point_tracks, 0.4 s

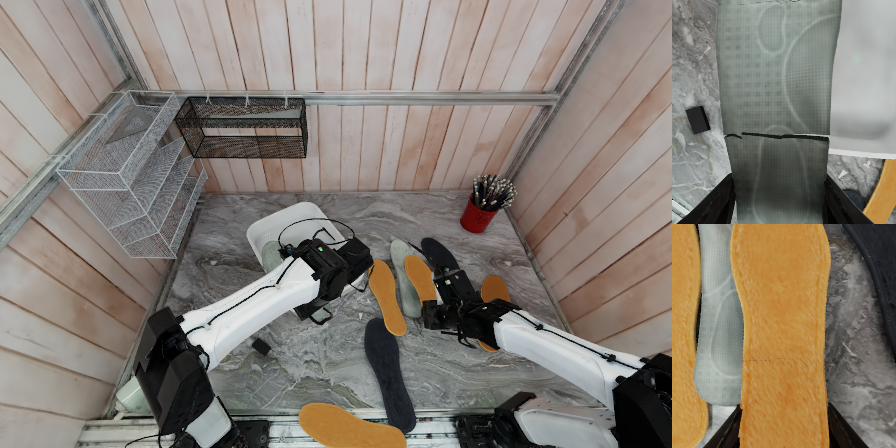R 261 233 789, -8 21 97, 100 -1 8, 57. L -63 168 691, -25 34 91, 77 -49 40, 60. Camera 801, 0 -63 -77
0: (455.7, 316.0, 0.672)
1: (420.3, 312.7, 0.786)
2: (448.3, 311.6, 0.792)
10: (319.2, 289.3, 0.582)
11: (322.4, 286.7, 0.707)
12: (294.5, 306.9, 0.675)

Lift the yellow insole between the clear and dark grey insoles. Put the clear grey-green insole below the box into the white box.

0: (460.2, 308.5, 0.628)
1: (428.8, 296.8, 0.746)
2: (442.7, 295.0, 0.750)
10: (315.9, 262.3, 0.617)
11: (312.5, 263.5, 0.736)
12: (298.9, 271.5, 0.723)
